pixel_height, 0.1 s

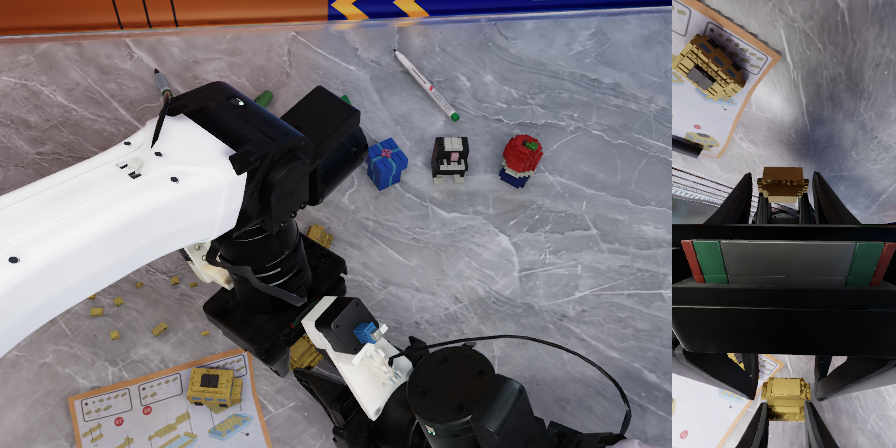R -3 617 252, -70 42 58, 63 0 77, 26. L -24 609 270, 16 98 -15, 66 1 75, 44. Camera 703, 2 84 54, 100 -2 0

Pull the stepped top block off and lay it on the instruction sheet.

R319368086500500500474 L295345093500500500476
